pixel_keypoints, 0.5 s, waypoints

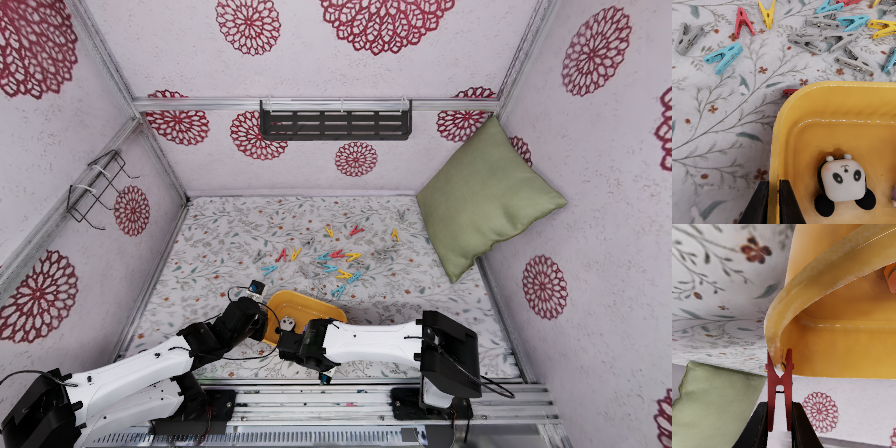R 19 276 783, 26 0 97, -93 -26 25, 15. L -213 259 846, 23 -4 97, 94 25 -21, 7. Camera 883, 0 -64 -77

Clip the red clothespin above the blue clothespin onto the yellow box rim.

R495679500520660494494645506 L405656500430634501424631499
